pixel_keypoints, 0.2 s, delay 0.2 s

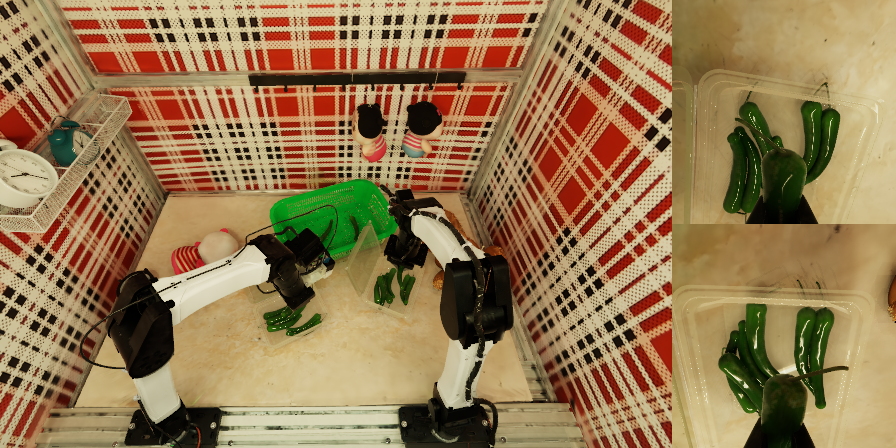R 181 117 896, 2 60 80, 93 29 -24, 14. L -92 192 834, 12 55 83, 60 63 -50, 15. Camera 877, -1 -64 -77

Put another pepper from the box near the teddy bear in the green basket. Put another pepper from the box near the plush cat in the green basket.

R573526480561560482571565483 L448584480463620482458608479
